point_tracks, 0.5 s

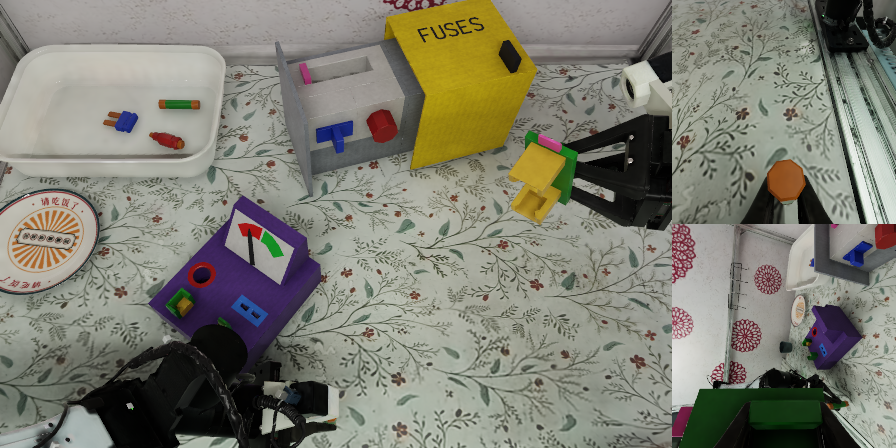R 207 -49 468, -92 -11 38, 33 34 88, 40. L -15 231 616, 85 25 46, 0 88 -48, 16. Camera 708, 0 -49 -87
0: (725.6, 179.1, 0.422)
1: (567.6, 154.1, 0.442)
2: (563.5, 183.1, 0.494)
10: (227.6, 409.2, 0.561)
11: (323.1, 434.1, 0.608)
12: (323.5, 402.4, 0.625)

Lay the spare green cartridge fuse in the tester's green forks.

0: (725.6, 179.2, 0.422)
1: (566.1, 164.5, 0.459)
2: (564.8, 174.2, 0.477)
10: (200.2, 376.0, 0.504)
11: (282.2, 403.9, 0.584)
12: (284.8, 385.6, 0.592)
